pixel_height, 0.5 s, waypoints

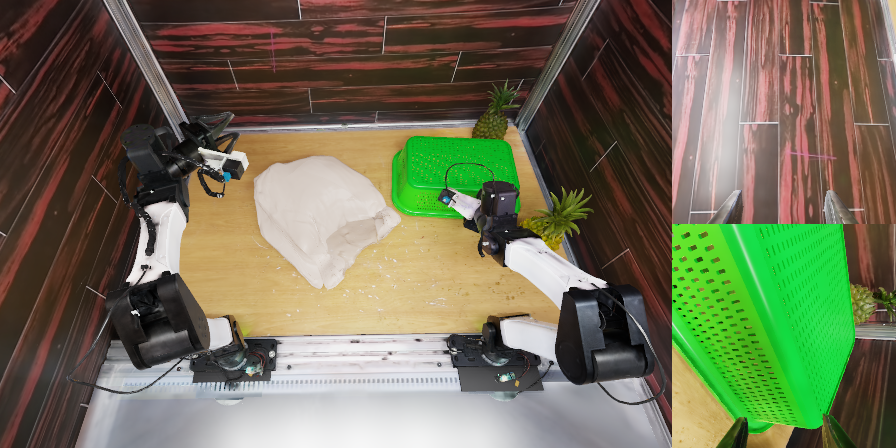R 349 755 527, 18 55 82, 36 -81 47, 40. L -237 524 567, 65 2 76, 0 100 -3, 46. Camera 884, -2 85 52, 100 3 0

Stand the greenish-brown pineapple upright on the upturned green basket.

R497151196519528563515 L230127360500500500500
